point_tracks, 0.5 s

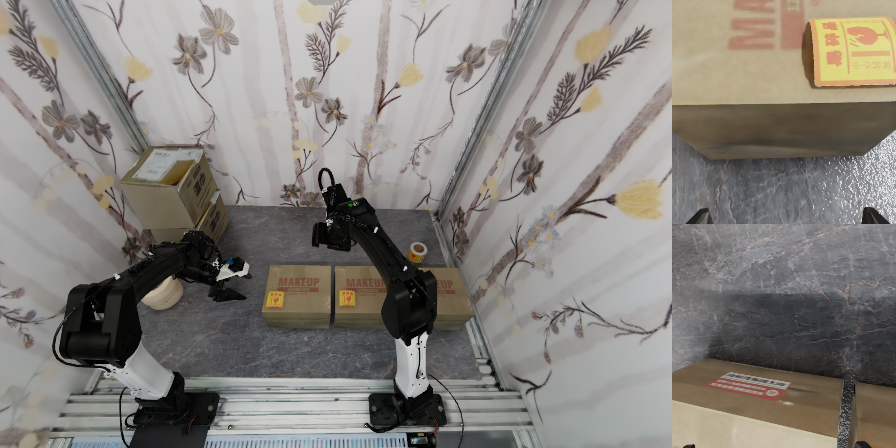R -35 67 850, -36 40 84, 93 18 31, 69. L -282 193 831, 75 44 50, 0 75 -66, 69. Camera 883, 3 -67 -75
0: (339.0, 230.5, 0.749)
1: (311.5, 242.8, 0.837)
2: (338.2, 247.3, 0.864)
10: (206.1, 273.0, 0.771)
11: (241.1, 300.2, 0.801)
12: (247.7, 274.2, 0.860)

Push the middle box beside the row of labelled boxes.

0: (339.2, 230.4, 0.747)
1: (311.3, 242.5, 0.834)
2: (338.4, 247.1, 0.862)
10: (201.4, 269.7, 0.760)
11: (237.5, 297.2, 0.788)
12: (244.5, 270.8, 0.848)
